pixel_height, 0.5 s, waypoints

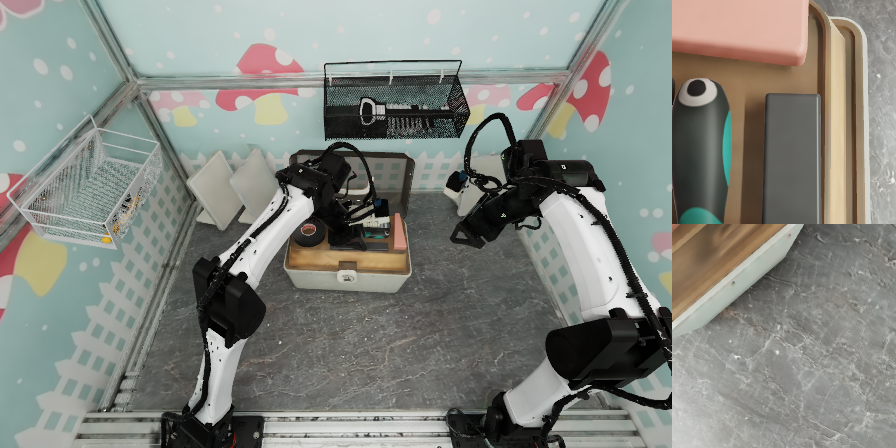R 294 533 424, -30 90 31, 69 -2 73, 73. L 60 586 430, 58 81 -1, -3 1 -100, 32. Camera 795, 0 77 63, 100 0 0

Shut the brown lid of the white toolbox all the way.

R444209272512508537505 L337213274497472473519
